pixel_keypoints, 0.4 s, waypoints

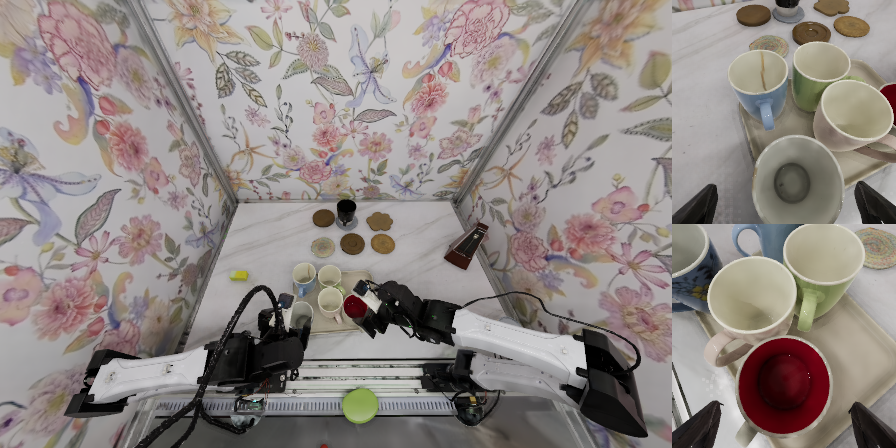R 87 260 672, -57 19 80, 54 -64 54, 94. L -125 269 633, 25 -20 95, 95 23 -20, 94. Camera 793, 0 -64 -77

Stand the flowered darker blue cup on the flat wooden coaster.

R557633499517652494536601502 L444677567483649550447627558
